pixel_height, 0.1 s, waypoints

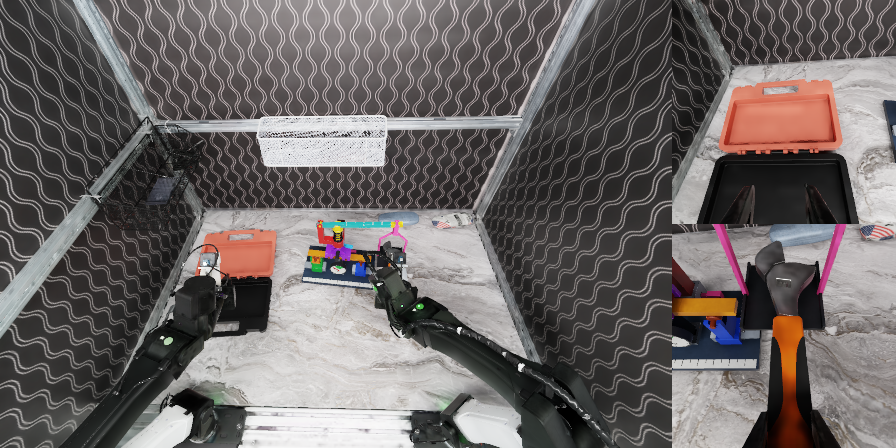R 140 719 394, 9 67 74, 99 1 -13, 26. L -319 648 384, -15 44 88, 99 14 10, 35. Camera 870, -2 75 66, 100 3 0

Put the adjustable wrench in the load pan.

R392281151500499501474 L220279222500500500501
